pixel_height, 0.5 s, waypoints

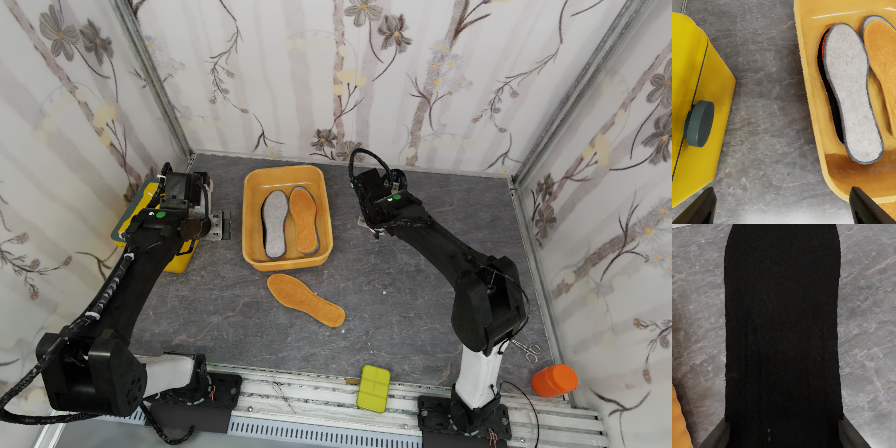R 135 738 531, 17 81 57, 95 2 -31, 62. L -288 694 475, -1 82 58, 100 1 0, 82. Camera 892, 2 82 57, 100 -2 0

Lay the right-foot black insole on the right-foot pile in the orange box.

R325215141505454495482 L209229194498510498501
